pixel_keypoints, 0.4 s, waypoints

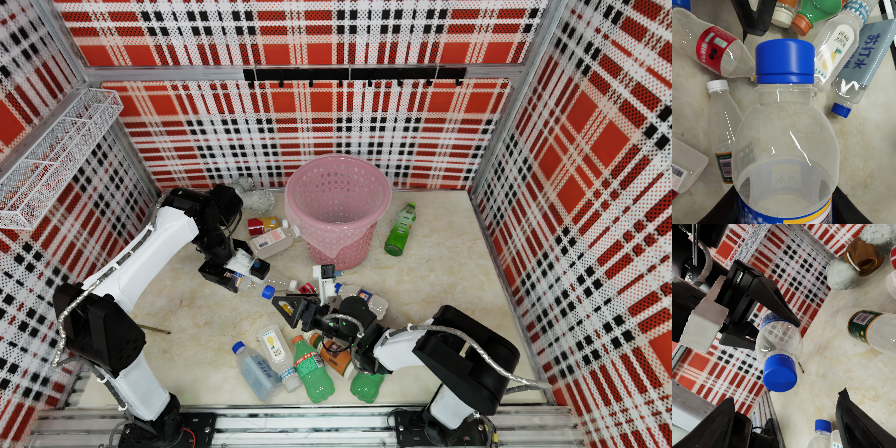R -118 174 763, -91 -31 28, 25 14 96, 72. L -229 132 790, 21 70 69, -41 70 -59, 48. Camera 878, 0 -64 -77

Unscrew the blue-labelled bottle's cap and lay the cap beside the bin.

R483633507428605509443601501 L381534500400589516407576485
